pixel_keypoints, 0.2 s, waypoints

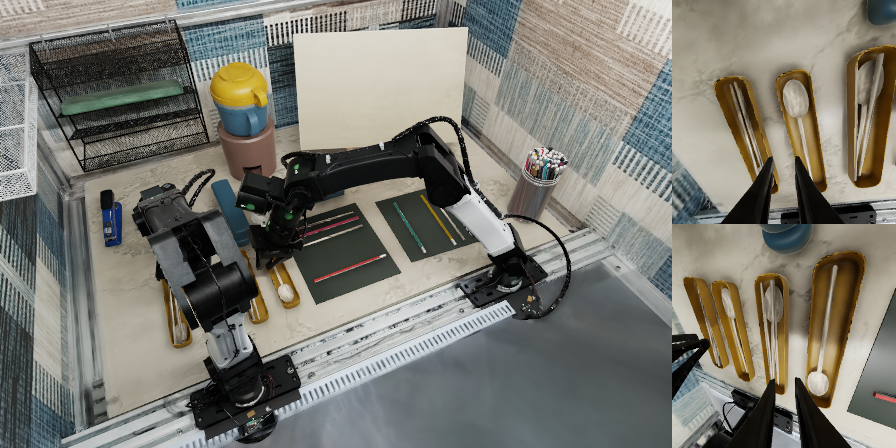R -152 85 971, -37 70 61, 85 -1 53, 22. L -300 123 949, -5 59 80, 99 -10 13, 22. Camera 851, 0 -67 -74

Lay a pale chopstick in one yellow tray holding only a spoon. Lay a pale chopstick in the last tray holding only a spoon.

R464484506437543506457541509 L356528499379573501356574502
